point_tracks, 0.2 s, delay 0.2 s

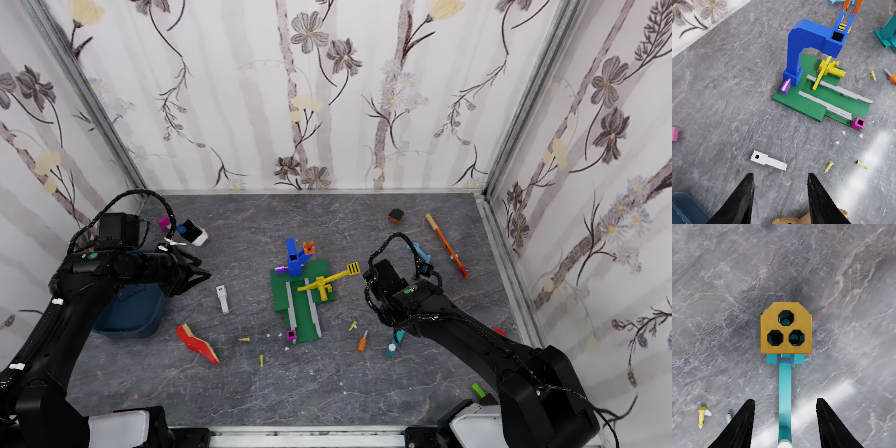R 166 209 861, 24 25 94, 86 39 -32, 42. L -300 100 811, 55 10 83, 64 58 -50, 36. Camera 903, 0 -64 -77
0: (403.7, 312.5, 0.748)
1: (395.0, 307.3, 0.871)
2: (419.5, 319.9, 0.851)
10: (146.9, 269.4, 0.711)
11: (205.9, 277.8, 0.797)
12: (194.2, 261.3, 0.825)

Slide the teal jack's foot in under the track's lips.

0: (403.8, 312.4, 0.761)
1: (396.7, 305.4, 0.884)
2: (421.2, 318.1, 0.863)
10: (146.9, 269.4, 0.711)
11: (206.0, 277.9, 0.797)
12: (194.1, 261.2, 0.825)
